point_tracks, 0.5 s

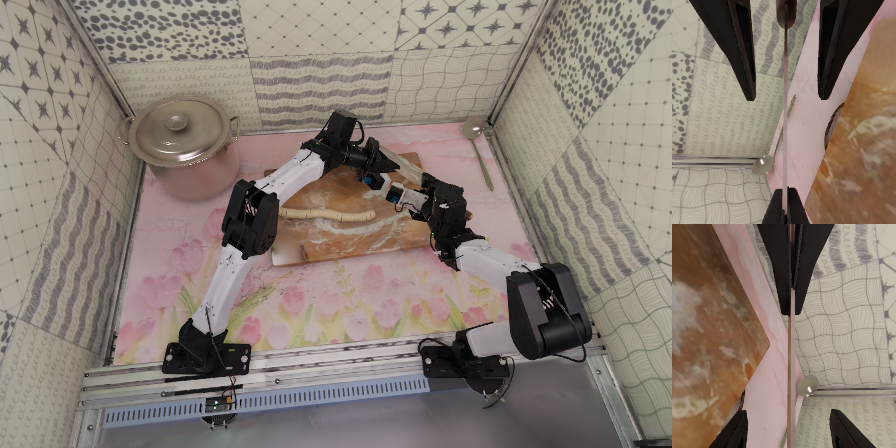R 220 -100 976, -12 -64 76, 31 -75 -58, 51. L 153 -149 998, 94 19 29, -33 74 59, 3. Camera 944, 2 -51 -86
0: (436.6, 214.0, 0.885)
1: (415.8, 195.9, 0.997)
2: (428.0, 173.7, 0.955)
10: (352.1, 156.1, 0.963)
11: (392.6, 170.9, 1.005)
12: (396.3, 163.6, 0.991)

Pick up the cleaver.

0: (436.5, 213.8, 0.885)
1: (420.2, 188.1, 0.982)
2: (423.7, 181.8, 0.970)
10: (352.2, 155.8, 0.962)
11: (392.9, 170.1, 1.003)
12: (396.2, 163.8, 0.991)
